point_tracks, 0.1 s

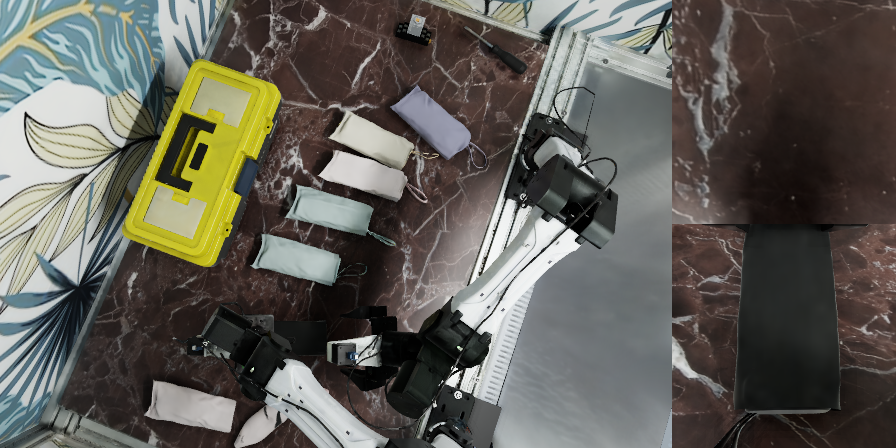R 21 219 783, -74 10 66, -1 -99 14, 93. L -172 228 851, -33 15 93, -2 -99 15, 55. Camera 909, 0 -11 -99
0: (403.4, 349.6, 0.704)
1: (348.1, 375.9, 0.775)
2: (347.4, 312.0, 0.791)
10: (259.0, 346.2, 0.739)
11: (249.5, 319.8, 0.856)
12: (249.0, 358.4, 0.845)

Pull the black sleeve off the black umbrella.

0: (398.0, 345.4, 0.721)
1: (343.4, 369.6, 0.793)
2: (343.2, 307.1, 0.805)
10: (250.7, 342.9, 0.729)
11: (239.5, 326.1, 0.842)
12: (239.3, 344.1, 0.837)
